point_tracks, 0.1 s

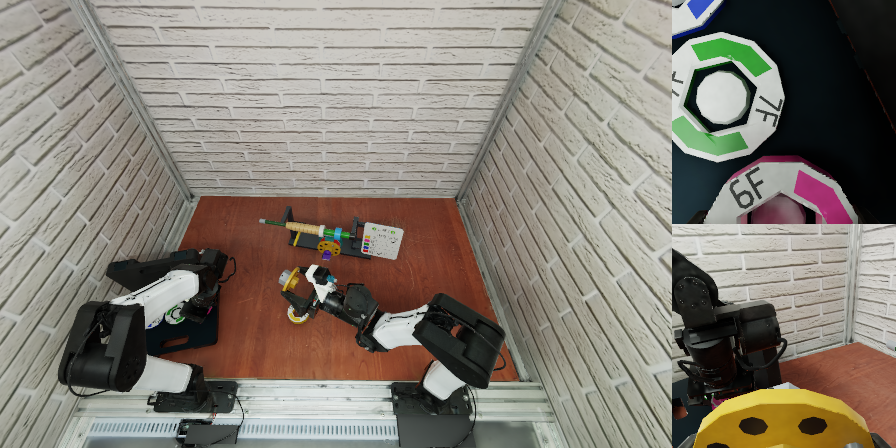R -108 149 726, -89 -40 20, 43 -66 61, 76. L -416 247 862, -46 47 75, 22 -76 61, 66. Camera 881, 0 -63 -78
0: (335.7, 303.5, 0.702)
1: (283.6, 297.4, 0.697)
2: (303.2, 267.9, 0.755)
10: (203.4, 294.0, 0.772)
11: (206.2, 292.4, 0.889)
12: (191.7, 318.9, 0.836)

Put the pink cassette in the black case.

0: (335.7, 303.5, 0.703)
1: (284.4, 296.2, 0.699)
2: (302.6, 268.9, 0.753)
10: (203.8, 295.1, 0.775)
11: (206.1, 294.5, 0.890)
12: (192.7, 318.8, 0.841)
